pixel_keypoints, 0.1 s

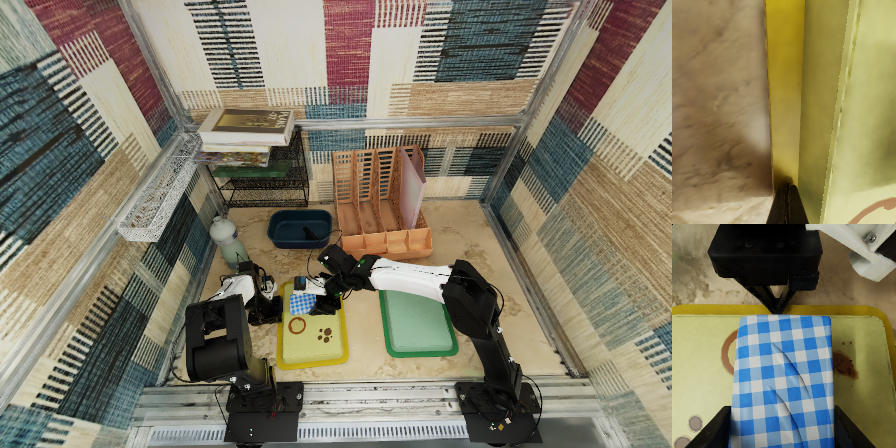R -71 236 853, -64 55 53, -9 -74 66, 59. L -183 302 897, 31 60 74, 95 -27 -18, 0. Camera 882, -3 -66 -75

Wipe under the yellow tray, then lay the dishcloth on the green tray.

R502592502477626519476608487 L423623505445645502440647502
